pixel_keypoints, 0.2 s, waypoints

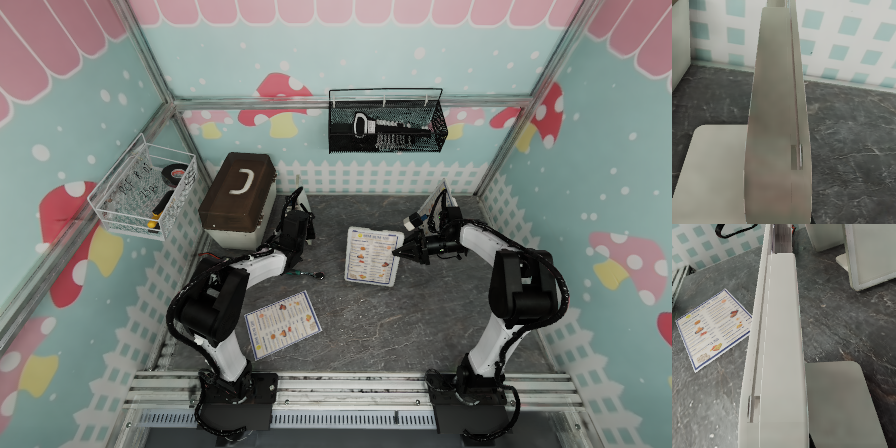R 187 82 851, -94 19 29, 14 -55 82, 12. L -118 -14 940, 1 -44 90, 99 -13 -7, 12. Camera 881, 0 -62 -78

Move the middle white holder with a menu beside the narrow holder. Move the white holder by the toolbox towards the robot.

R604521474562534480562527468 L459509462467480462462482462
